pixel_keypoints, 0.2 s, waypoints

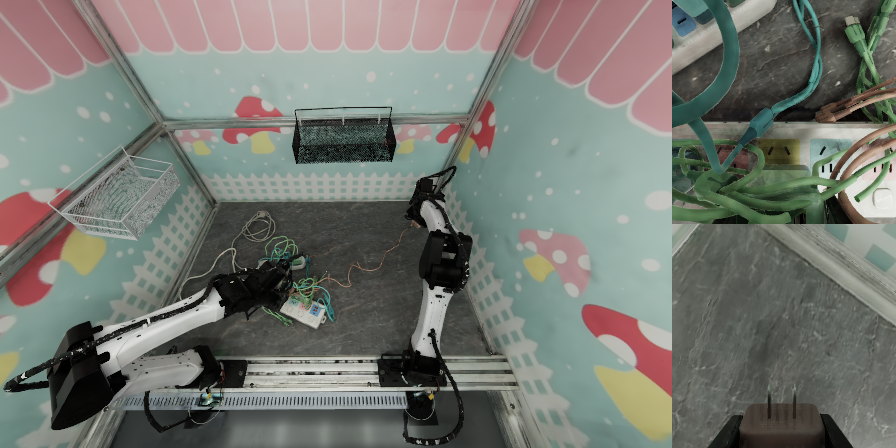R 371 -21 923, 34 22 91, 65 65 -40, 41. L -193 243 721, 16 30 94, 91 31 -26, 40. Camera 795, 0 -63 -77

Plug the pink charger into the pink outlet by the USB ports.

R585482500583490491586496509 L428606498449605506444602491
